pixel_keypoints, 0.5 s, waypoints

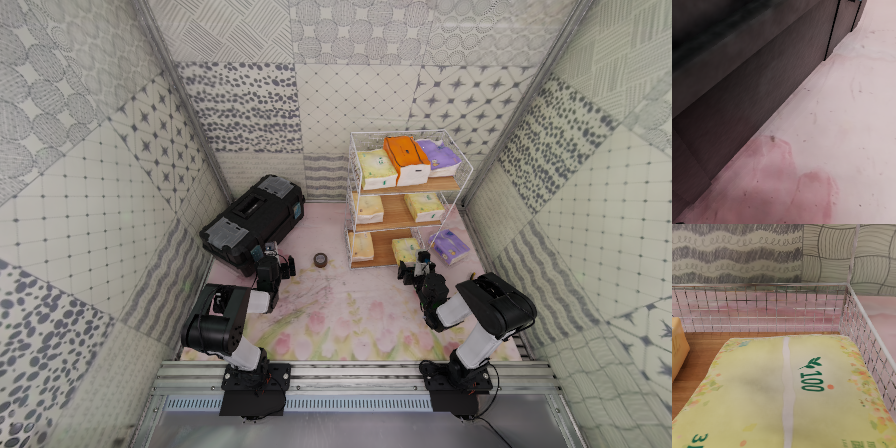R 281 134 926, -11 -64 76, 99 -7 9, 80. L -224 139 954, -7 -38 92, 100 -9 4, 93. Camera 892, 1 -63 -77

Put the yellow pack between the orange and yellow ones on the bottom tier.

R578577578560542573575539568 L437580500
